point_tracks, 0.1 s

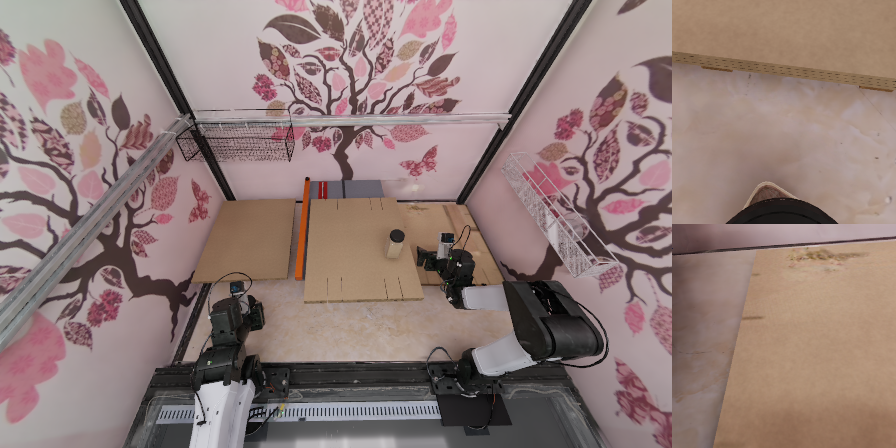R 362 98 836, -5 -46 89, 100 2 7, 92. L -272 263 696, -13 -12 98, 98 -14 12, 55. Camera 800, -1 -64 -77
0: (446.4, 270.1, 0.730)
1: (416.5, 249.5, 0.832)
2: (444.7, 250.0, 0.840)
10: (239.1, 329.1, 0.578)
11: (262.4, 304.6, 0.701)
12: (238.3, 309.0, 0.692)

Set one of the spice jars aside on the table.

0: (446.4, 270.1, 0.730)
1: (416.5, 249.5, 0.832)
2: (444.8, 250.0, 0.840)
10: (241.7, 331.8, 0.592)
11: (261.4, 309.5, 0.713)
12: (245.6, 312.0, 0.708)
